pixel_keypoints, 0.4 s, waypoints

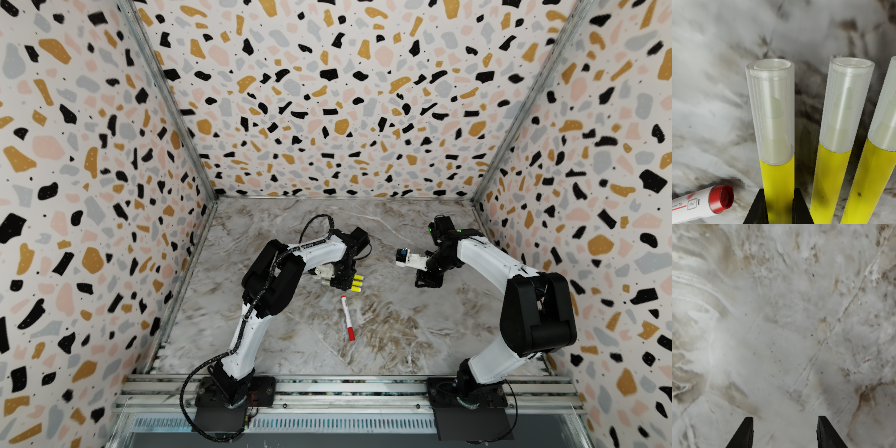R 263 175 881, -26 55 79, 34 -71 61, 38. L 28 209 940, 7 65 75, 22 -75 63, 14. Camera 875, 1 -64 -77

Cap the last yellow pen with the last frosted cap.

R603557500581596497584569503 L507565505510584509507603499
